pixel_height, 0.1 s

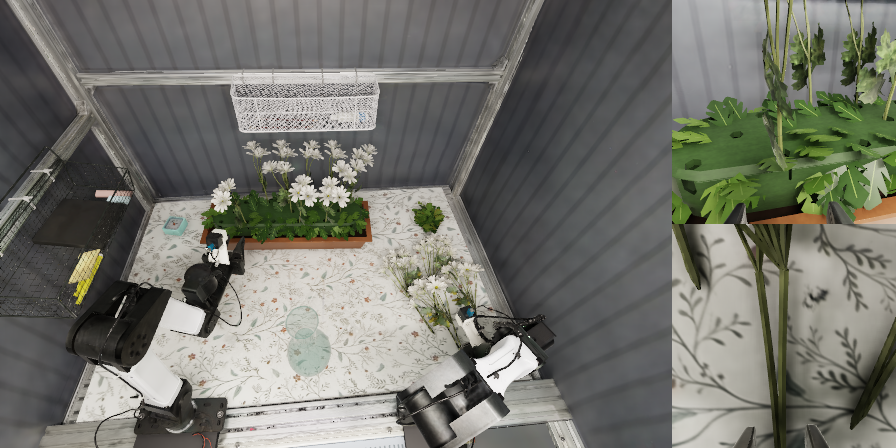R 357 840 250, -7 94 34, 95 -4 29, 23. L -273 722 517, 16 2 99, 99 0 -16, 38. Camera 880, 1 78 63, 100 -2 0

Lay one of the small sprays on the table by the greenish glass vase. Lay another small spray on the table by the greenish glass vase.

R451334076523498507501 L235240158500500500501
